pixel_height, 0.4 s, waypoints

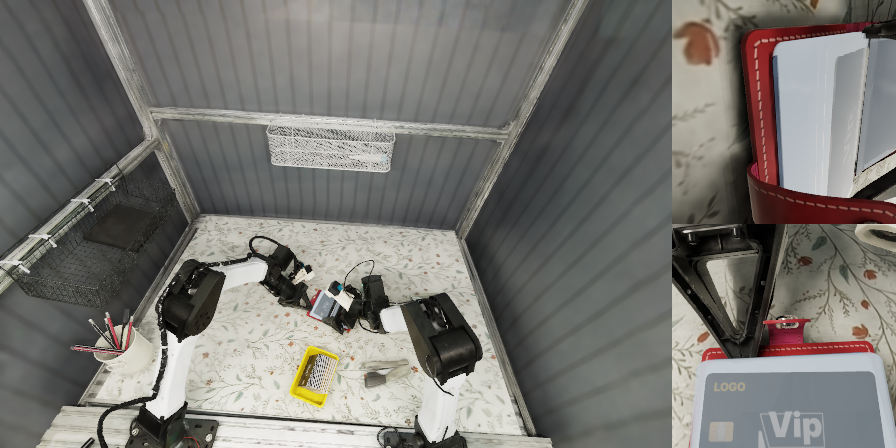R 11 821 428, -77 55 33, 41 1 91, 95. L -66 828 432, 69 69 -22, 63 -72 -29, 0. Camera 843, 2 71 70, 100 -3 0

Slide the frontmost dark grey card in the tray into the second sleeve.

R347310045496498491501 L308304041500499503517
